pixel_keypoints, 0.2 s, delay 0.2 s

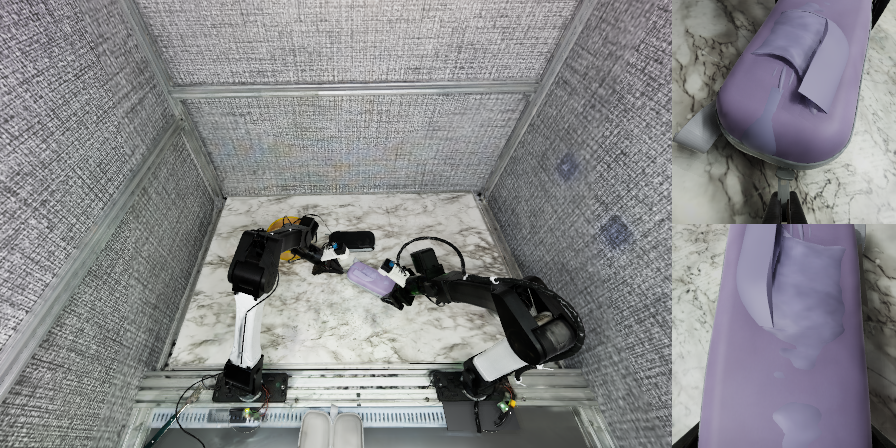R 177 216 925, -58 27 76, 48 -64 60, 82. L 14 164 978, 79 53 32, -20 71 -67, 4. Camera 885, -2 -64 -77

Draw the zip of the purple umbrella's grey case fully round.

R581575527551610512551573507 L476540508503570508504565500
